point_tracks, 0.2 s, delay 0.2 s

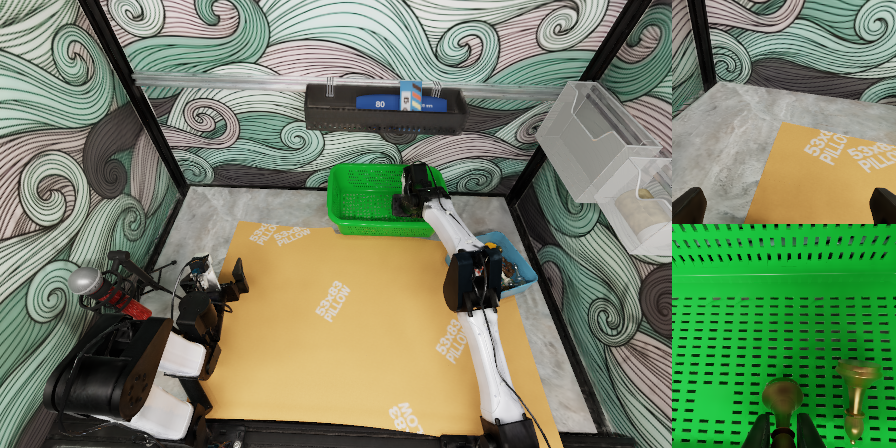R 213 -52 1042, -6 4 100, 100 5 6, 17. L -290 105 806, -10 -69 71, 99 -13 2, 94. Camera 814, 1 -63 -78
0: (413.2, 204.1, 0.923)
1: (396.3, 207.7, 1.041)
2: (407.6, 208.3, 1.044)
10: (211.5, 308.5, 0.720)
11: (242.4, 263.1, 0.807)
12: (196.8, 269.2, 0.805)

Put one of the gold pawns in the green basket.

0: (411.8, 203.3, 0.925)
1: (397.7, 205.6, 1.045)
2: (403.8, 206.0, 1.046)
10: (211.5, 308.5, 0.720)
11: (242.4, 263.0, 0.807)
12: (196.8, 269.1, 0.805)
